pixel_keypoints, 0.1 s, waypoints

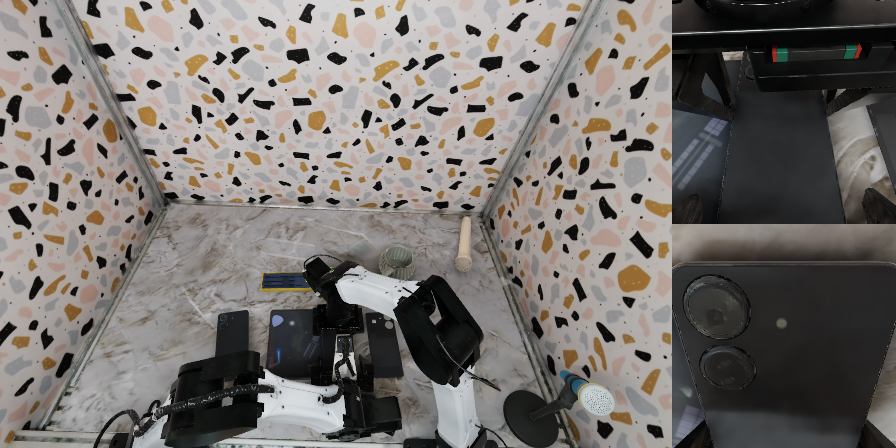R 4 279 848, -2 67 74, 100 -2 5, 80. L 11 327 782, -6 -27 96, 100 -1 6, 94. Camera 831, 3 -68 -74

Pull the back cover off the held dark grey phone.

R503633514487667512517664509 L508762508528702507479706507
